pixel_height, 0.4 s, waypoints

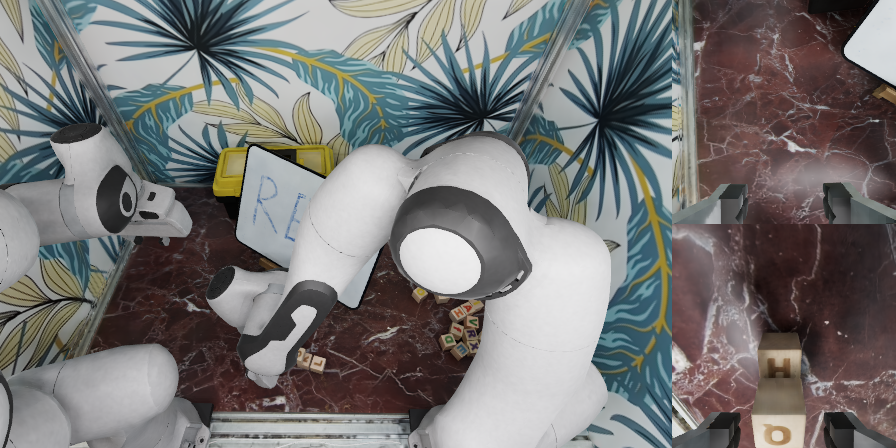R -86 813 272, 39 91 -11, 28 0 96, 46. L -389 620 440, 0 100 0, 100 0 -2, 44. Camera 882, 1 79 62, 100 -2 0

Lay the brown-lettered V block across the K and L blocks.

R357360097495482476501 L150240263
